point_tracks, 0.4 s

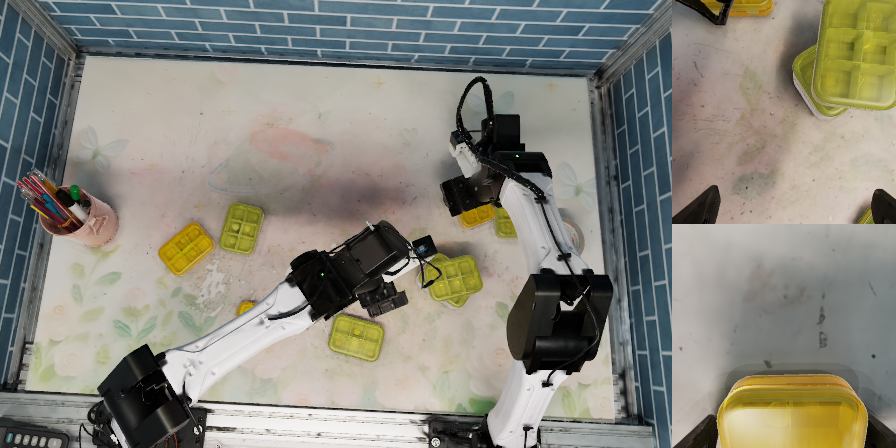R 265 -61 970, -6 9 99, 93 -35 9, 82. L 93 79 842, 48 1 88, 36 91 -21, 88. Camera 948, 0 -23 -97
0: (489.4, 183.4, 0.851)
1: (443.8, 202.4, 0.966)
2: (489.9, 185.0, 0.975)
10: (358.7, 274.8, 0.737)
11: (400.7, 298.0, 0.831)
12: (377.2, 240.7, 0.853)

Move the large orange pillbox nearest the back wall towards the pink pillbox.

0: (488.8, 183.6, 0.858)
1: (445.0, 202.0, 0.973)
2: (488.0, 185.7, 0.981)
10: (318.8, 270.5, 0.718)
11: (365.1, 292.8, 0.815)
12: (340.2, 234.4, 0.834)
